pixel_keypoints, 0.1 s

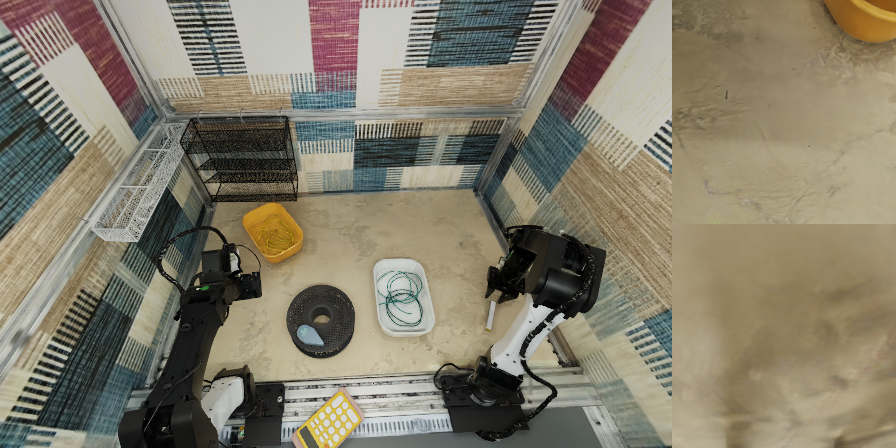R 502 231 898, -9 79 61, 89 34 -30, 35. L -274 174 808, -6 11 99, 99 -12 8, 92. Camera 869, -2 -63 -78

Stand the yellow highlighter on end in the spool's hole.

R674573499646609490667622487 L392599500425587500383595500
